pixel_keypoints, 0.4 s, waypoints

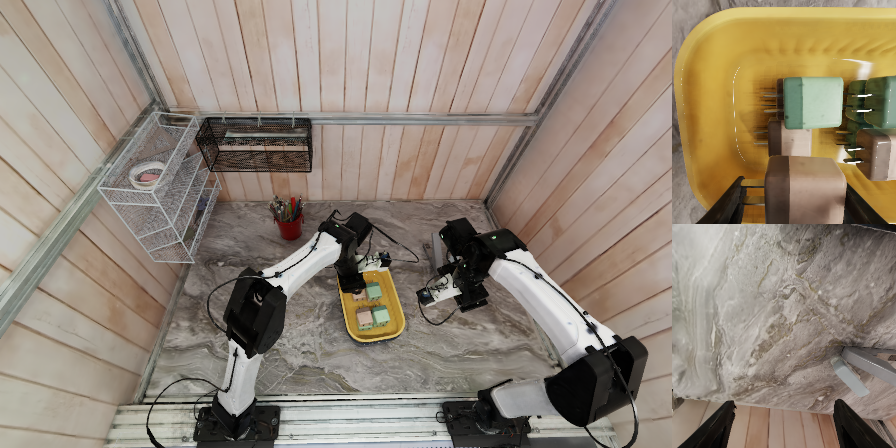R 308 182 757, 8 56 82, -32 -77 56, 72. L 55 169 855, 26 59 76, 17 75 -64, 62. Camera 880, 0 -63 -77

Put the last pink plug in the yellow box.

R632576500627627503610583497 L510568533521604548518585515
